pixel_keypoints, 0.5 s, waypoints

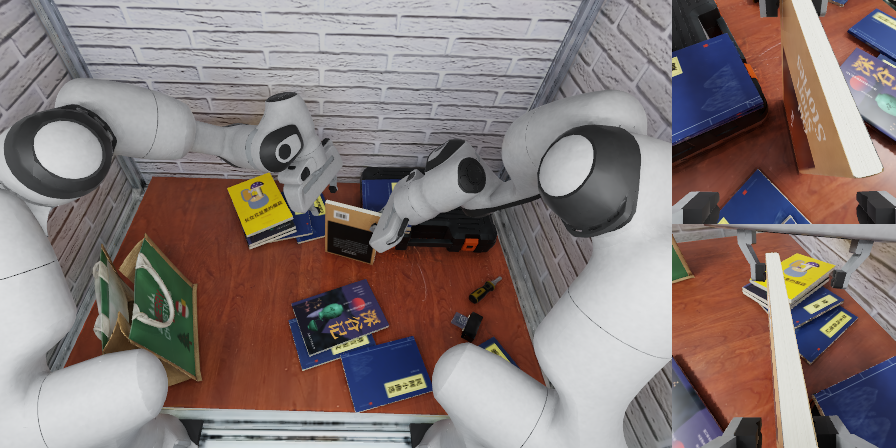R 102 -6 917, -53 30 80, 40 -74 54, 26. L -29 -64 969, 30 73 61, -48 67 -56, 76. Camera 891, 3 -63 -78

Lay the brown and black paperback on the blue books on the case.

R575471501539504504545486500 L471417461485491464495455468
